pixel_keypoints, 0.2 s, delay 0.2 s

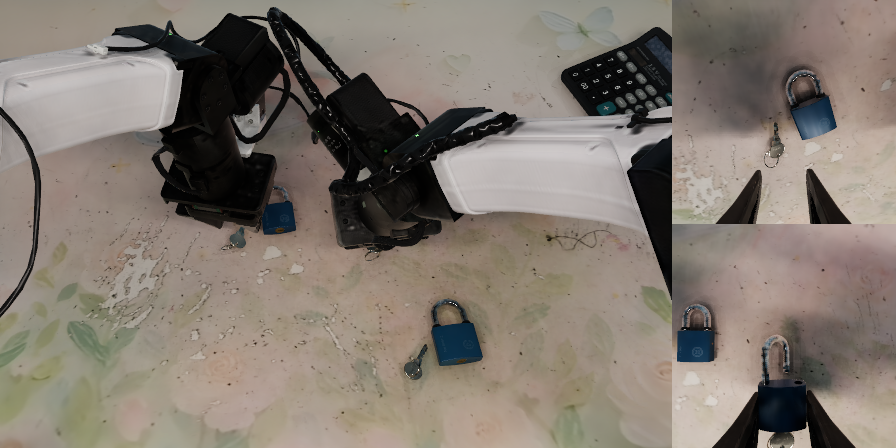R 39 -4 808, -12 15 98, 98 -12 14, 37. L -107 -5 804, 9 48 87, 97 14 -18, 38. Camera 716, -1 -56 -83

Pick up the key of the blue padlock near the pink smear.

R555498513533528516551524508 L376400506424494510369480506
